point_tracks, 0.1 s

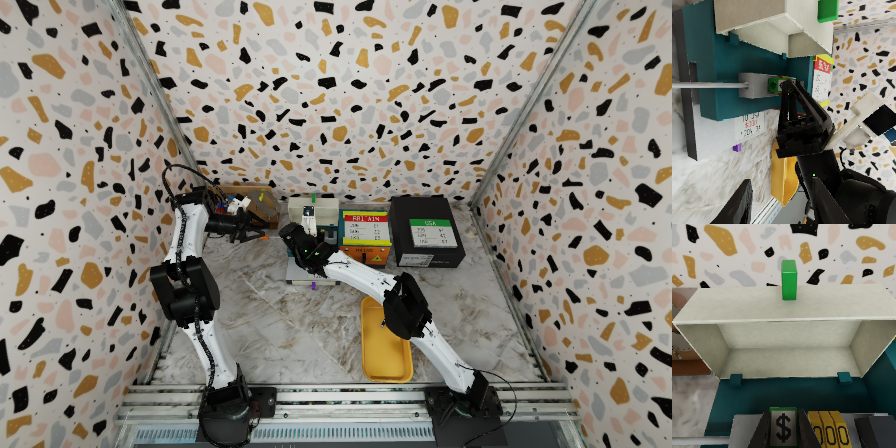R -87 14 941, 0 -45 89, 100 5 3, 18. L -222 16 851, 82 14 55, 52 -58 -63, 41. Camera 905, 2 -63 -78
0: (307.2, 246.8, 0.834)
1: (304.8, 227.9, 0.941)
2: (316.0, 228.5, 0.942)
10: (222.3, 223.7, 0.785)
11: (267.0, 223.5, 0.832)
12: (260.0, 234.7, 0.871)

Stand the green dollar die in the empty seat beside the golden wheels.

0: (307.1, 247.6, 0.838)
1: (305.9, 229.0, 0.945)
2: (314.9, 229.4, 0.946)
10: (222.4, 223.7, 0.785)
11: (267.1, 223.4, 0.832)
12: (260.0, 234.8, 0.871)
